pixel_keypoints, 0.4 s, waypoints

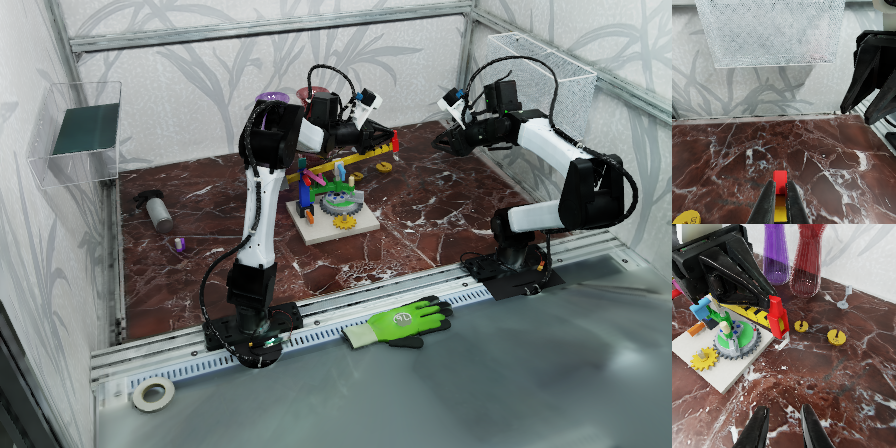R 250 -200 1341, -72 7 69, 57 -50 65, 23. L 132 -228 1388, 95 -8 30, 29 59 -75, 8. Camera 861, 0 -80 -60

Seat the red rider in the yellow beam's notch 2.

R646364500597384498607372502 L501370499547371501545365497
